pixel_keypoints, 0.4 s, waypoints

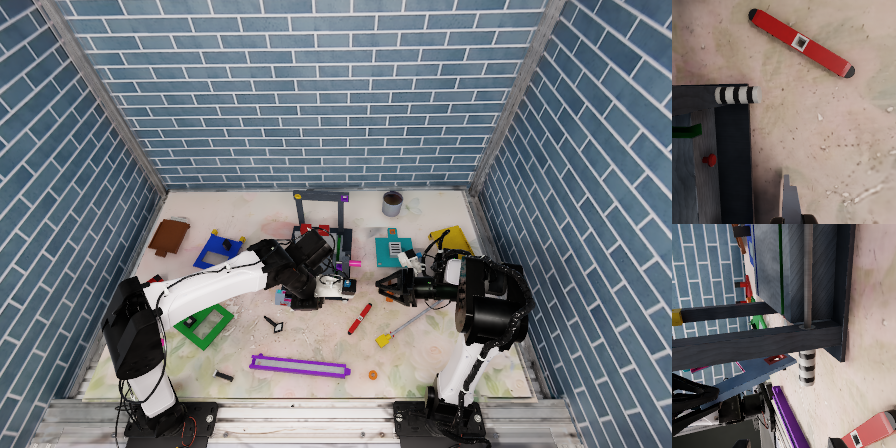R 125 172 877, -94 5 34, 29 63 72, 37. L -39 186 810, 34 49 80, -8 86 -50, 10. Camera 875, -2 -63 -78

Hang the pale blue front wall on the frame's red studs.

R591596508544587502548605508 L467569533493607511494596508
